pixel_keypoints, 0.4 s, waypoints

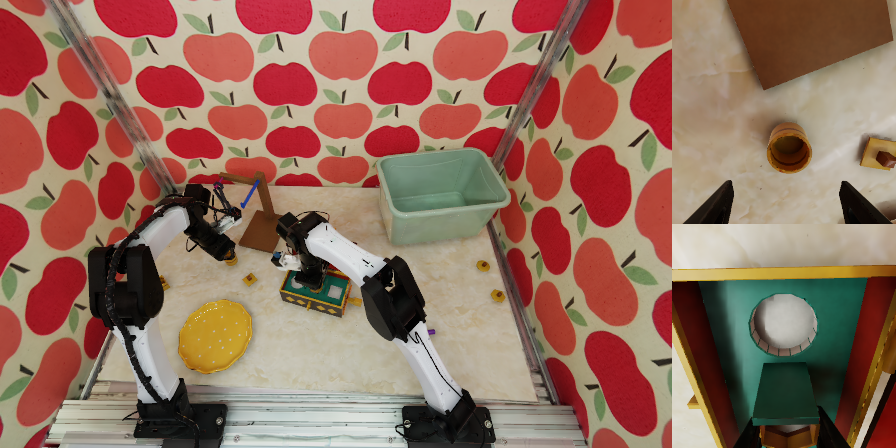R -56 161 897, 3 60 80, 31 -76 57, 37. L -340 78 967, 13 46 88, 81 46 -36, 73. Camera 885, -1 -61 -79

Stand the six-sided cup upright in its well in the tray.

R476557510479594520481585497 L368513500399551498376527502
